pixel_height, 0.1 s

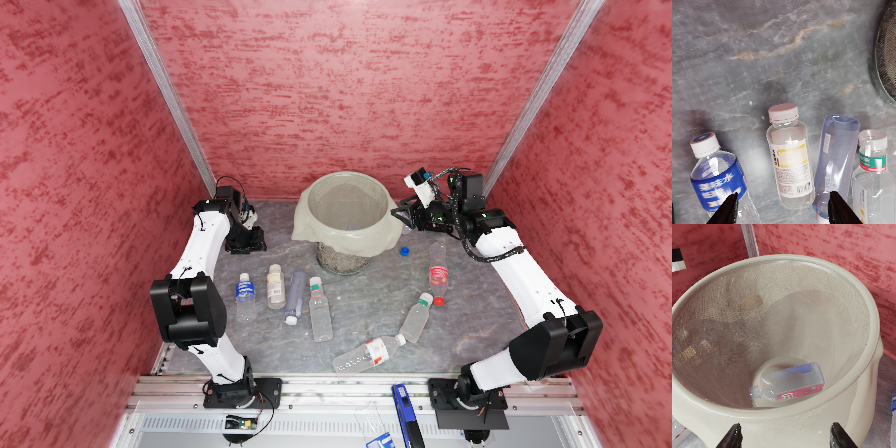R 184 548 516, -71 45 54, 63 7 77, 44. L -240 702 479, 20 96 22, 98 -21 1, 48. Camera 882, 1 77 64, 100 -1 0

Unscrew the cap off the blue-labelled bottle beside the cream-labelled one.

R394206349497506497540 L248256158498485508499
